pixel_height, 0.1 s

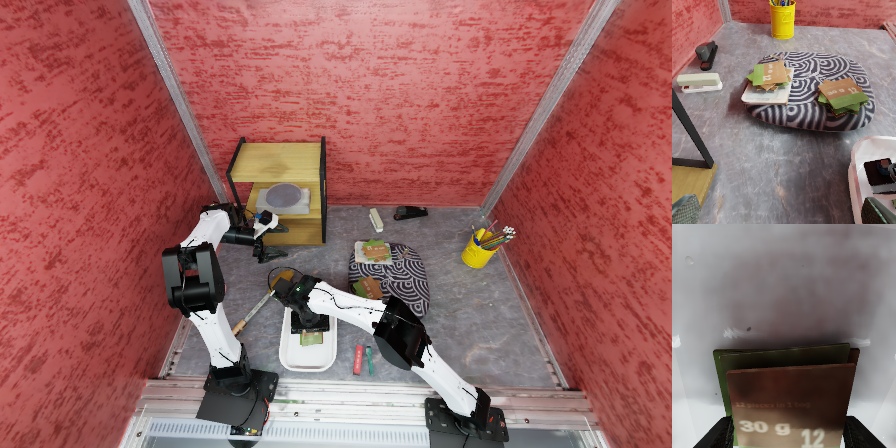R -81 855 300, -1 100 -3, 100 1 7, 57. L -166 678 508, 93 36 9, 9 1 -100, 87. Camera 883, 0 76 65, 100 1 0

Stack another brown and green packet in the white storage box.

R312329029500500500511 L284242205500500500501
